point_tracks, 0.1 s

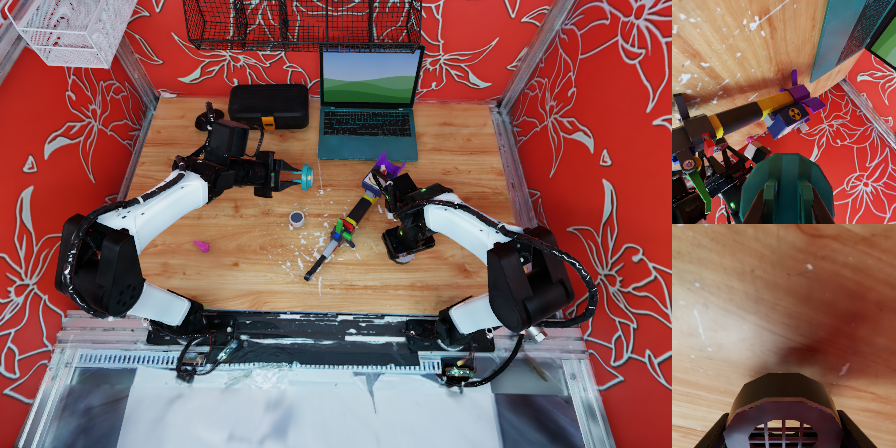R 168 68 898, -3 45 89, 95 -27 17, 62. L -97 -112 839, 77 -2 64, 8 -99 -13, 26. Camera 869, 1 -46 -89
0: (413.2, 230.1, 0.791)
1: (387.6, 255.6, 0.891)
2: (417.3, 246.4, 0.905)
10: (247.8, 173.0, 0.763)
11: (295.6, 166.9, 0.837)
12: (294.4, 186.4, 0.842)

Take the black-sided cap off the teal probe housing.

0: (411.9, 232.4, 0.795)
1: (388.7, 258.1, 0.895)
2: (415.7, 249.4, 0.907)
10: (247.8, 173.0, 0.763)
11: (295.5, 169.3, 0.837)
12: (294.5, 184.2, 0.842)
